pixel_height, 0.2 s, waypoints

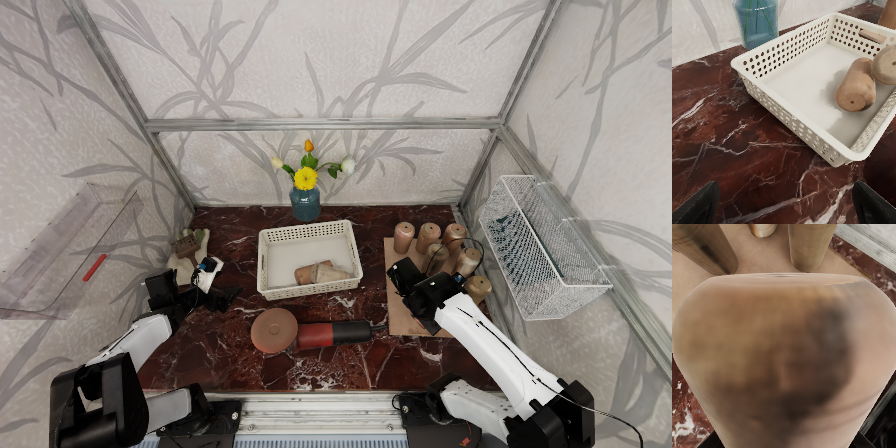R 237 714 300, 34 89 30, 58 5 -81, 59. L -333 751 408, 52 48 71, 80 -1 -59, 95. Camera 878, -1 76 65, 100 1 0

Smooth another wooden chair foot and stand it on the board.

R440307163523503481460 L228282127500500500499
